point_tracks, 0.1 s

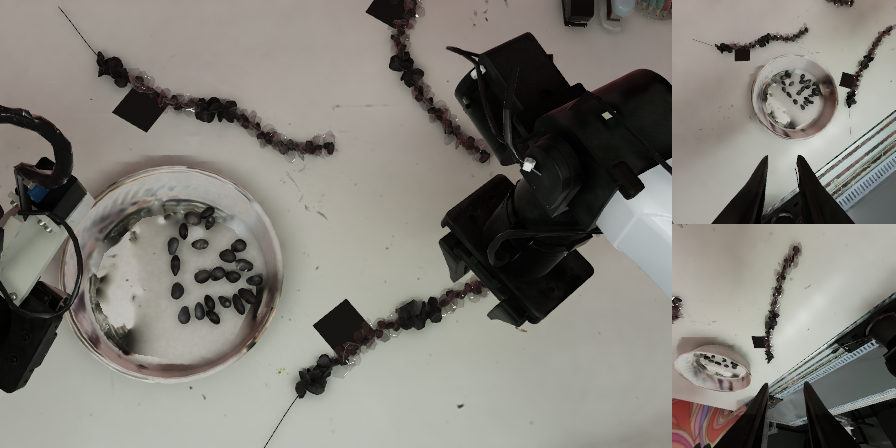R 117 54 718, -21 45 87, 65 73 -23, 35. L -223 53 673, 22 -9 97, 83 54 -14, 27. Camera 853, 7 -35 -94
0: (539.1, 223.9, 0.614)
1: (456.5, 265.6, 0.724)
2: (502.4, 315.9, 0.712)
10: (-58.9, 323.9, 0.557)
11: (68.5, 310.2, 0.670)
12: (20.0, 275.9, 0.677)

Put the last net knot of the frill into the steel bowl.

done
